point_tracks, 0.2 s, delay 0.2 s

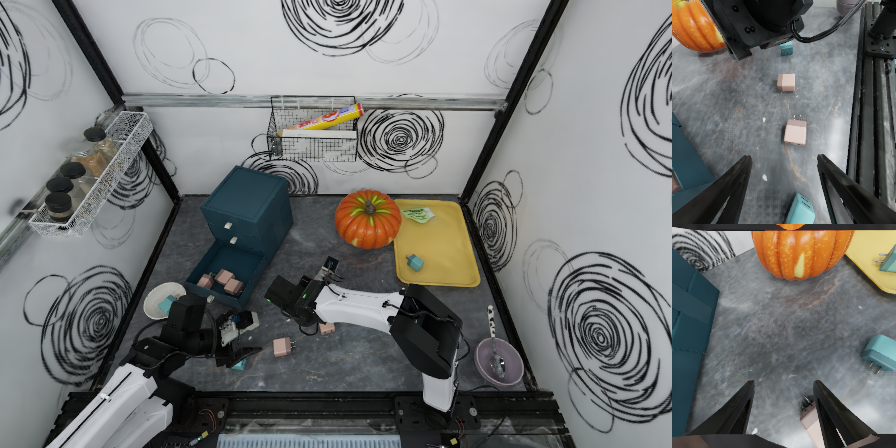R -42 181 864, 13 -7 99, 91 42 -8, 63. L -207 281 771, 71 16 68, 36 76 -55, 68. Camera 887, 1 -64 -77
0: (312.4, 302.1, 0.745)
1: (307.8, 281.9, 0.868)
2: (334.3, 294.7, 0.861)
10: (205.7, 340.6, 0.689)
11: (257.5, 353.2, 0.747)
12: (250.1, 319.5, 0.795)

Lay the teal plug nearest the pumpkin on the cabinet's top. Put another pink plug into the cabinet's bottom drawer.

0: (333.6, 304.5, 0.739)
1: (335.5, 282.0, 0.863)
2: (359.9, 302.9, 0.843)
10: (213.6, 340.1, 0.700)
11: (263.2, 355.2, 0.755)
12: (257.2, 321.0, 0.805)
